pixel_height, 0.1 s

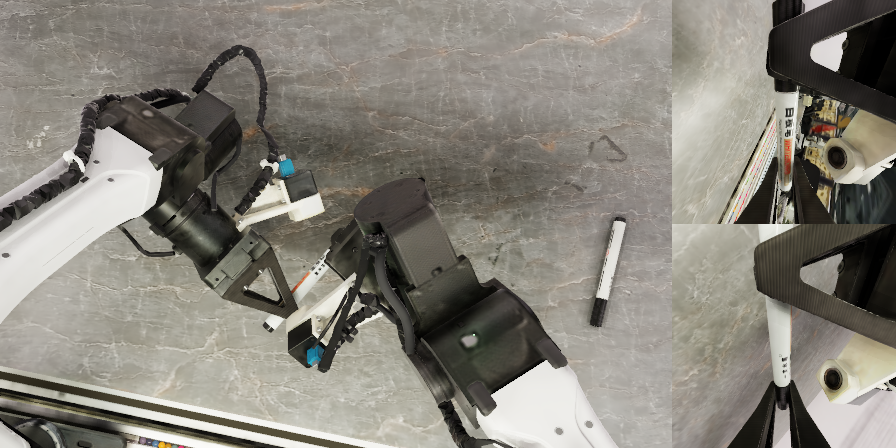R 18 626 62, -41 84 36, -63 -54 56, 13. L -48 628 0, 68 38 -63, 29 -93 -24, 13. Camera 748, 1 99 13, 100 -1 0

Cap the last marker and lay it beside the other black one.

R344243123500500500487 L283301121500499499511
